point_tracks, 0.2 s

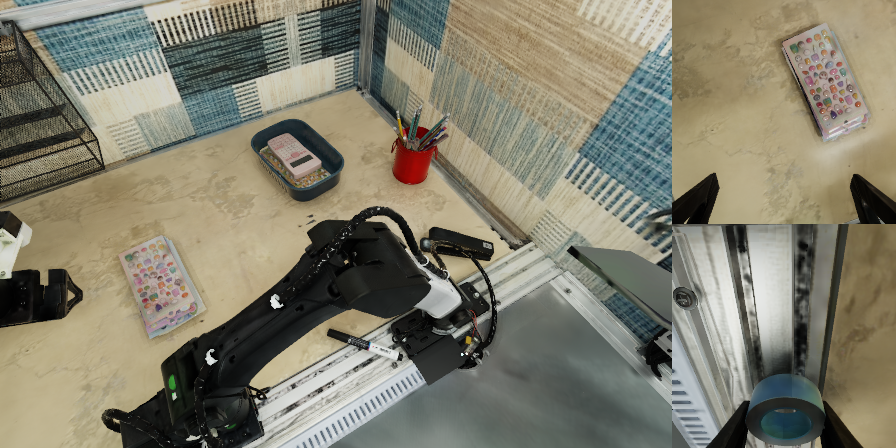R -154 322 605, 3 58 82, -45 -72 52, 50. L -432 112 533, -6 20 98, 99 -13 8, 94. Camera 701, 0 -58 -81
0: (223.2, 405.7, 0.507)
1: (250.2, 439.5, 0.586)
2: (236.9, 397.3, 0.623)
10: (-36.7, 300.7, 0.416)
11: (81.5, 294.7, 0.538)
12: (-0.6, 306.2, 0.528)

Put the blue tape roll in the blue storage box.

0: (209.7, 394.8, 0.458)
1: (235.8, 420.2, 0.548)
2: (230.1, 401.0, 0.564)
10: (-36.7, 300.7, 0.415)
11: (81.4, 294.7, 0.537)
12: (-0.8, 306.2, 0.528)
